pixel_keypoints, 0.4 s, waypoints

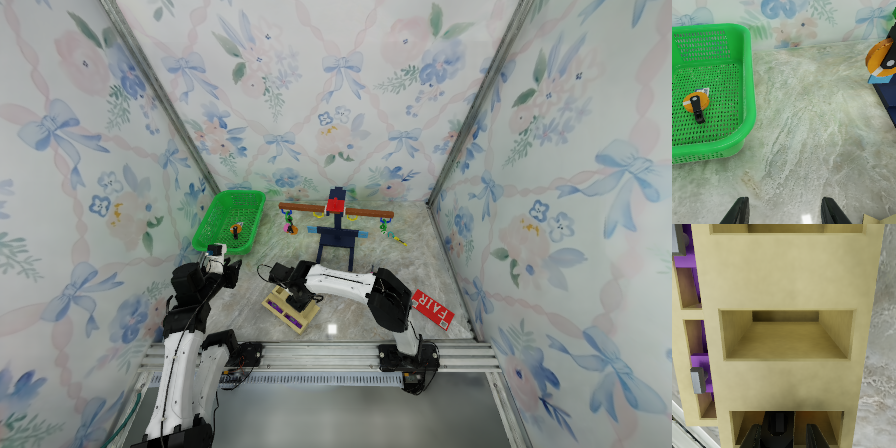R -121 282 803, -11 56 82, 56 -64 52, 24. L -354 132 759, 16 -43 89, 98 14 -11, 41. Camera 898, 0 -63 -78

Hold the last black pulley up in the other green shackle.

R467601507464621510470610502 L375592500407559499389555501
